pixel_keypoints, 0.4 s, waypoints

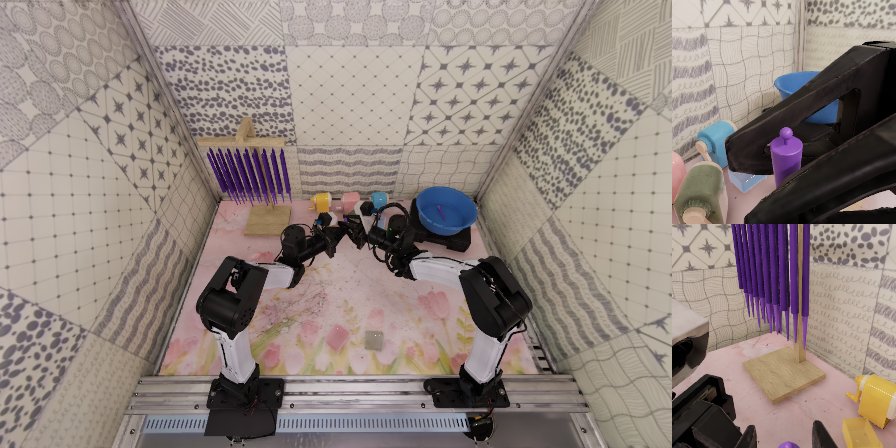R 26 -9 844, -84 -41 36, 54 -64 54, 28. L 28 20 875, 83 -42 37, 56 64 -53, 4. Camera 881, 0 -63 -77

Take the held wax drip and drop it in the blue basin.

R543520500507498509510493491 L477534500510511503508507497
